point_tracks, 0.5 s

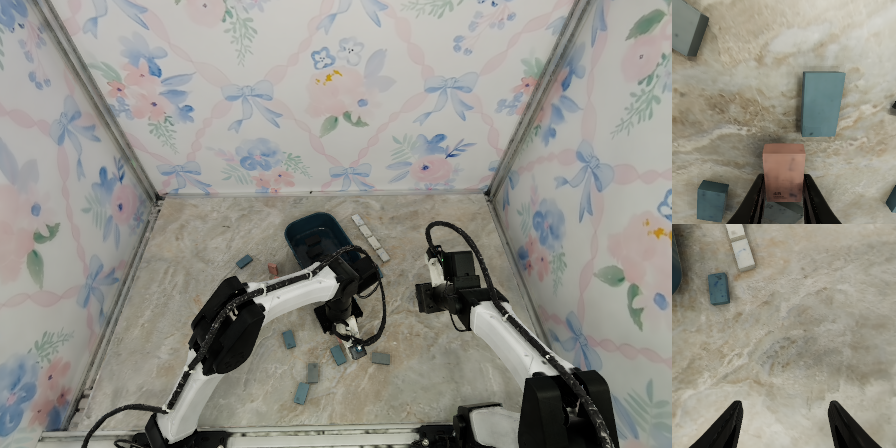R 238 173 899, -10 11 99, 98 -14 12, 63. L 6 265 908, 0 67 74, -90 32 -28, 23. Camera 907, 0 -63 -78
0: (451.0, 297.4, 0.781)
1: (415.2, 295.8, 0.895)
2: (446.7, 290.3, 0.904)
10: (338.4, 304.7, 0.819)
11: (330.6, 331.9, 0.902)
12: (346.0, 325.0, 0.914)

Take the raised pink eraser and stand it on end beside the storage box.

0: (438.0, 302.1, 0.768)
1: (394.2, 299.0, 0.866)
2: (416.8, 284.1, 0.891)
10: (311.5, 284.5, 0.808)
11: (321.6, 323.2, 0.867)
12: (330.8, 315.0, 0.881)
